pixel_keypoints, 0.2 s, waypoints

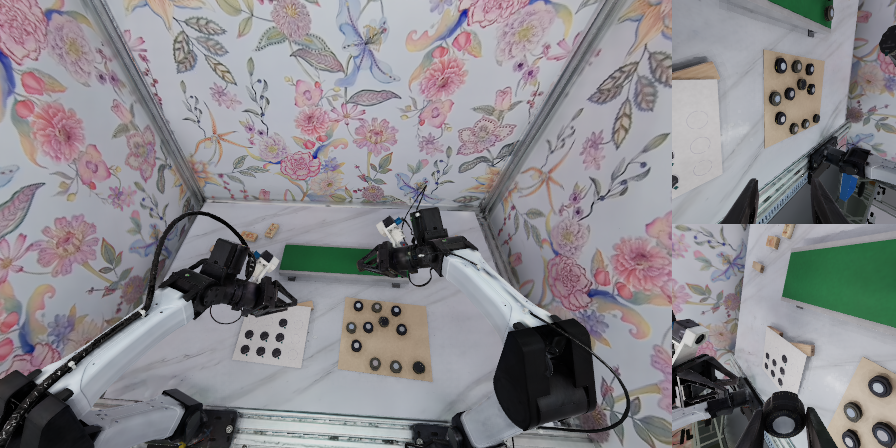R 76 105 712, -81 22 54, 58 37 72, 28. L -117 192 670, 75 35 56, 66 -46 -60, 37. Camera 809, -1 -65 -76

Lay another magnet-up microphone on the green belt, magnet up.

R573538534528555549538559535 L408607528456620549443628534
